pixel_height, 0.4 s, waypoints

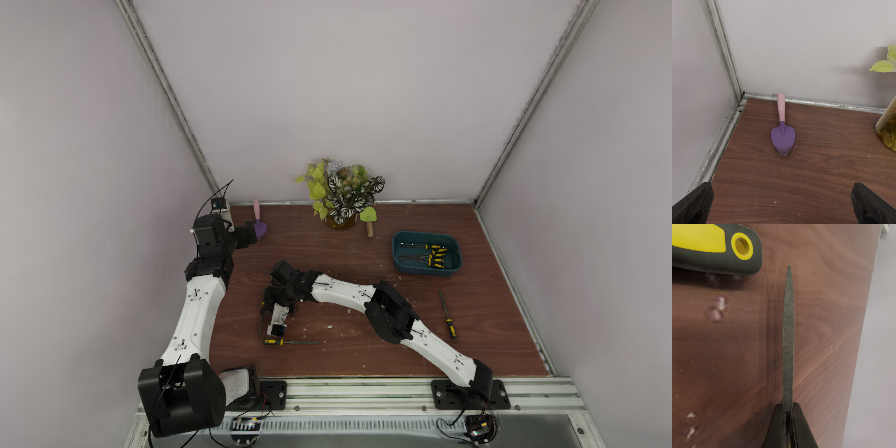R -255 876 364, -72 67 -16, -68 -73 -2, 5. L -318 622 525, -13 44 89, 99 0 15, 93. Camera 897, -1 76 65, 100 2 0

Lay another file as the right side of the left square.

R266307047500503499533 L234226275500500500500
